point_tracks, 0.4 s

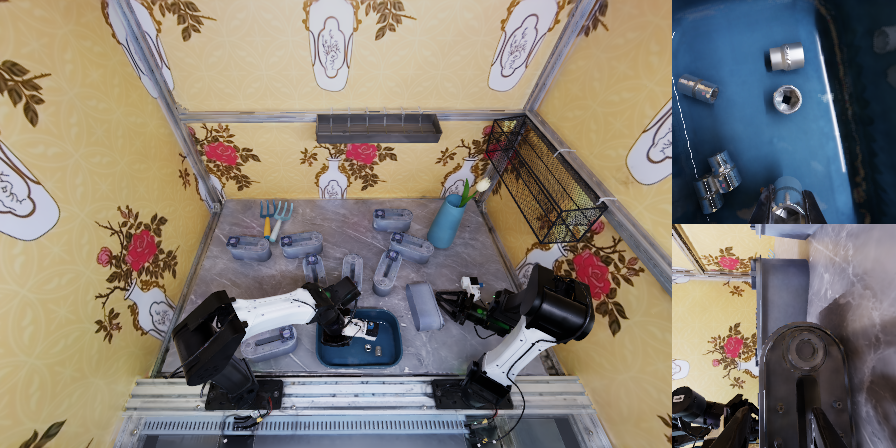R 328 234 883, -84 -31 45, 16 66 74, 38. L 32 333 807, 37 69 62, -22 71 -67, 18. Camera 886, -1 -64 -76
0: (480.5, 315.7, 0.829)
1: (440.9, 293.9, 0.862)
2: (438.8, 302.5, 0.905)
10: (331.3, 319.4, 0.732)
11: (345.8, 345.9, 0.794)
12: (348.2, 333.0, 0.820)

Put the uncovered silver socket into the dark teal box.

0: (480.5, 315.7, 0.829)
1: (441.0, 293.7, 0.861)
2: (438.7, 302.6, 0.906)
10: (332.1, 330.1, 0.741)
11: (349.8, 352.9, 0.804)
12: (351.9, 346.1, 0.816)
